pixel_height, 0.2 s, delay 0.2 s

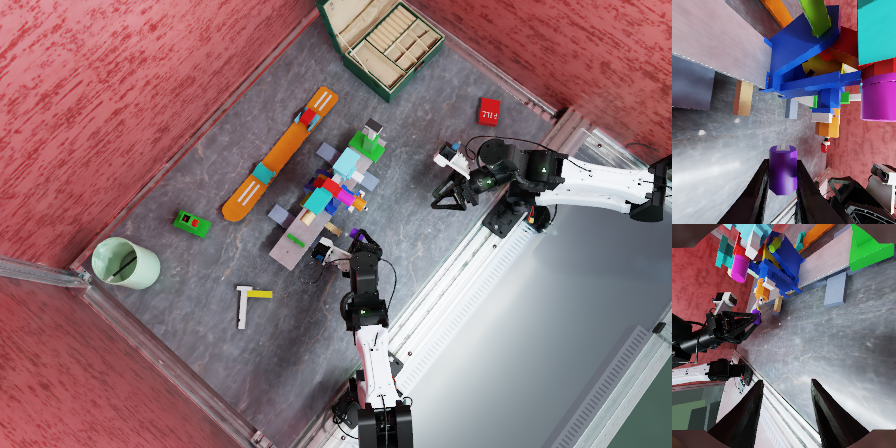R 244 1187 307, -82 51 -27, 23 72 65, 47. L 61 1211 218, -2 58 81, 30 -77 56, 23. Camera 1323, 0 98 20, 100 0 0

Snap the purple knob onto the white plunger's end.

R438199137500500500501 L366223144518506497477
